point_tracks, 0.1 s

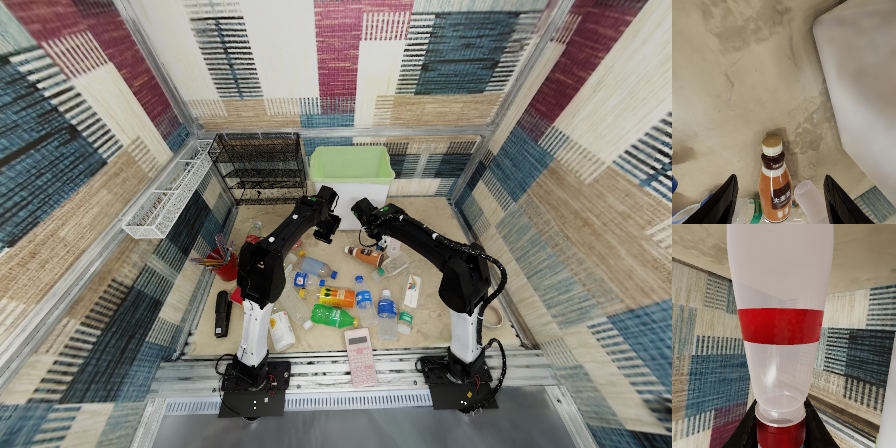R 238 -18 772, 67 -19 72, -71 -46 53, 29. L -13 40 834, 27 39 88, 41 -87 27, 61. Camera 795, -1 -62 -78
0: (384.0, 225.4, 0.686)
1: (406.2, 222.1, 0.759)
2: (394.6, 216.1, 0.785)
10: (323.0, 222.0, 0.728)
11: (336.8, 225.3, 0.845)
12: (328.5, 243.1, 0.823)

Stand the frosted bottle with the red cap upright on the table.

0: (387.4, 223.2, 0.674)
1: (406.3, 216.1, 0.753)
2: (401.6, 213.2, 0.762)
10: (323.2, 224.4, 0.731)
11: (336.9, 228.6, 0.846)
12: (329.0, 246.2, 0.821)
